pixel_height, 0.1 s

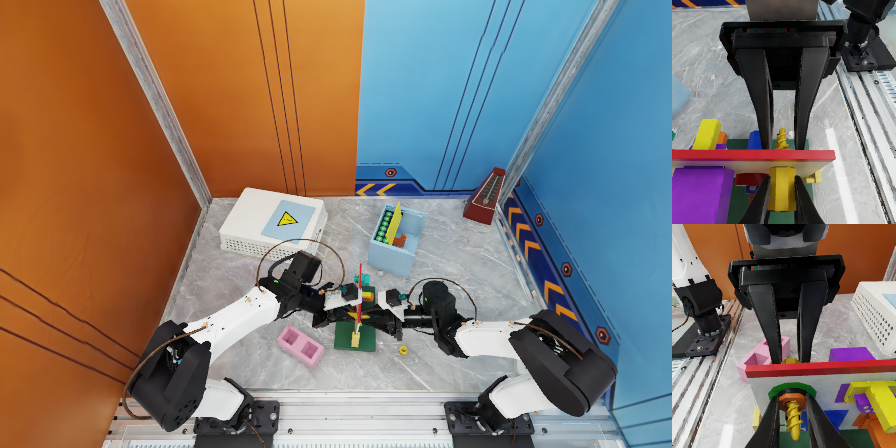R 75 760 327, -98 19 7, 8 2 100, 22. L 32 756 331, 81 58 -6, -7 0 -100, 18. Camera 900, 0 77 64, 100 0 0

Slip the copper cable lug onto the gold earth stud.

R366317140500500500513 L349315144500500500482
